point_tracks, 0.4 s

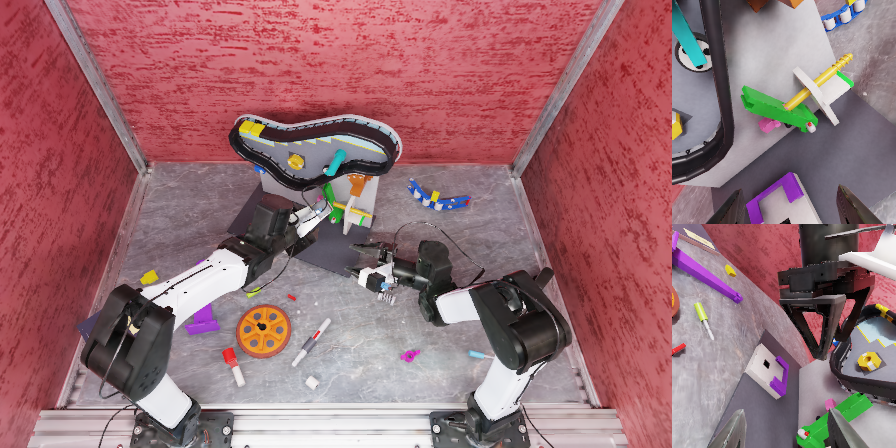R 40 78 931, -93 -25 26, 17 -94 -28, 51. L -68 -8 951, 41 -29 86, 56 83 1, 58. Camera 962, 3 -57 -82
0: (405.5, 272.8, 0.900)
1: (350.9, 272.5, 0.941)
2: (356.6, 243.7, 0.921)
10: (279.2, 237.1, 0.848)
11: (316.2, 234.3, 0.952)
12: (297.4, 206.6, 0.951)

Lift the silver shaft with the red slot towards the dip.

0: (405.5, 273.0, 0.900)
1: (350.9, 272.7, 0.941)
2: (356.7, 243.7, 0.921)
10: (286.4, 261.2, 0.810)
11: (326.7, 264.3, 0.909)
12: (304.9, 237.4, 0.925)
